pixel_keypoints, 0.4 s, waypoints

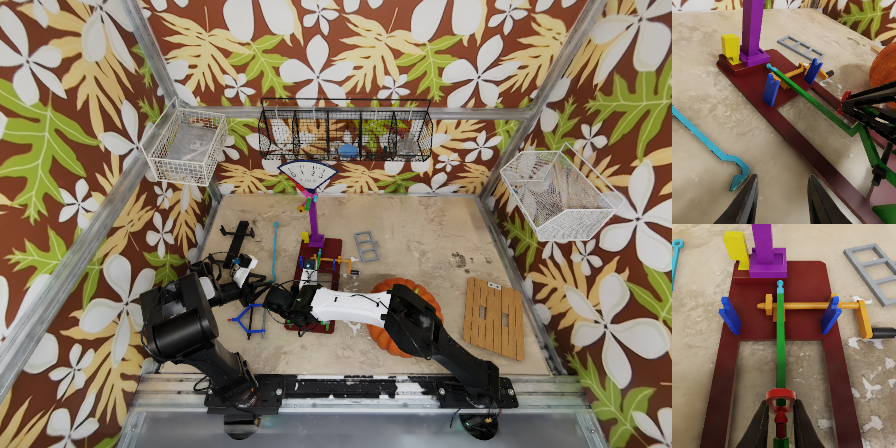R -73 196 886, 9 -18 98, 99 8 -7, 18. L -223 183 883, 76 -12 64, 63 41 -67, 35. Camera 881, 0 -63 -78

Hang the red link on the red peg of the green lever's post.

R470617495474590495480591496 L392602500435595496425578503
